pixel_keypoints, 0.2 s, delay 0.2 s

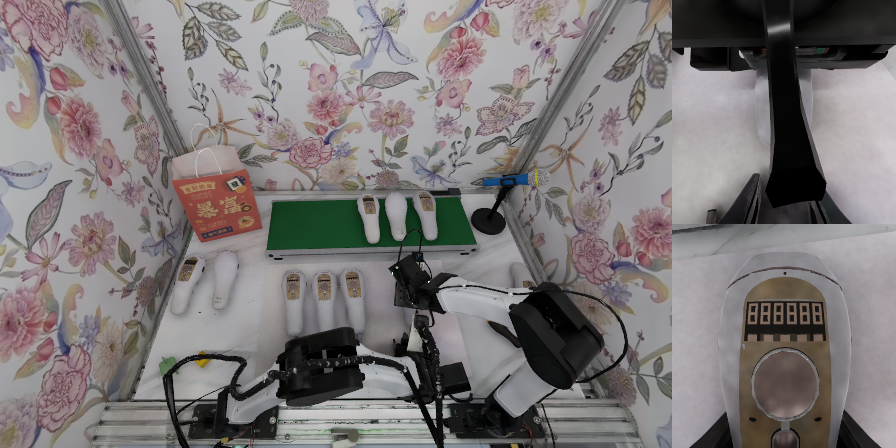R 217 205 935, 8 19 98, 99 8 -9, 59. L 203 304 865, 10 -29 95, 99 9 -8, 33. Camera 875, -1 -64 -76

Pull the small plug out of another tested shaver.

R582607500565605499584607501 L582714503579667504571665501
